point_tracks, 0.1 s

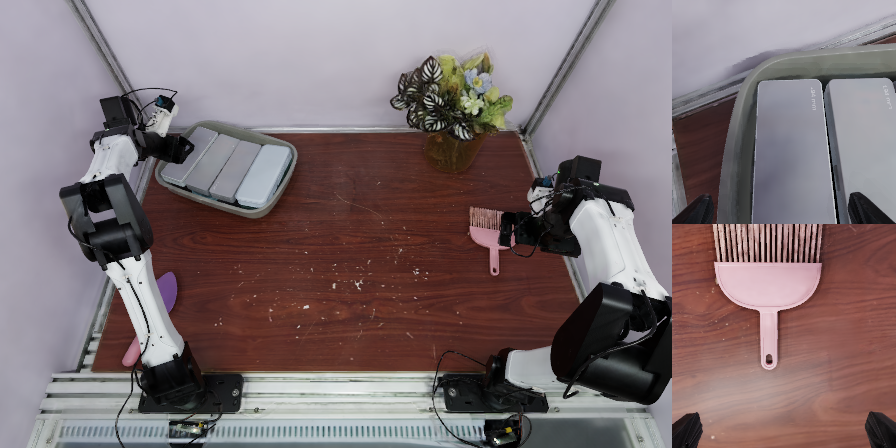R 406 40 802, 5 30 95, 98 16 -10, 95. L -422 -214 997, 21 -23 95, 93 34 -13, 78. Camera 846, 0 -53 -85
0: (554.2, 225.7, 0.687)
1: (498.5, 238.2, 0.808)
2: (554.1, 246.9, 0.796)
10: (145.5, 144.3, 0.883)
11: (193.2, 149.0, 0.991)
12: (160.7, 137.4, 1.003)

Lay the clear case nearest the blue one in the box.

0: (554.1, 225.6, 0.687)
1: (498.5, 238.1, 0.808)
2: (554.0, 246.9, 0.796)
10: (137.0, 132.2, 0.841)
11: (187.6, 138.6, 0.949)
12: (153.9, 126.7, 0.962)
